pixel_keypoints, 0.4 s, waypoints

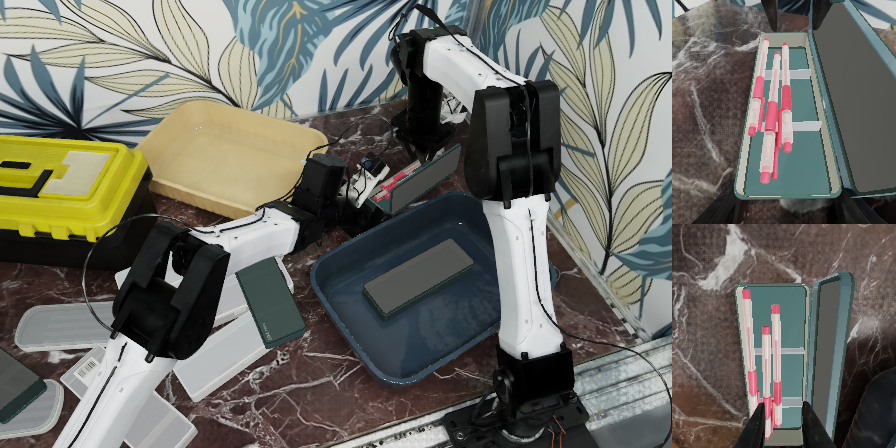R 161 -124 912, 10 57 81, 64 59 -49, 27. L 73 -30 922, 65 -9 75, 65 58 -49, 67. Camera 704, 1 -64 -77

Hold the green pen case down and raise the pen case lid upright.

R578350537569409531584425535 L496483500552494503523458499
